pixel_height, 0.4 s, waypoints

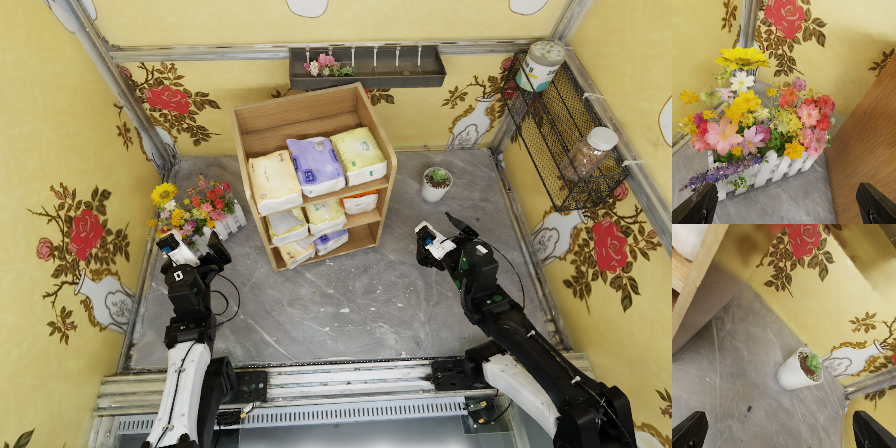R 250 770 437, -25 29 93, 66 -65 38, 89. L -331 768 394, -26 24 94, 91 -27 32, 89. Camera 977, 0 86 51, 100 0 0

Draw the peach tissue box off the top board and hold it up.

R404224274529458446500 L190249261499501474500
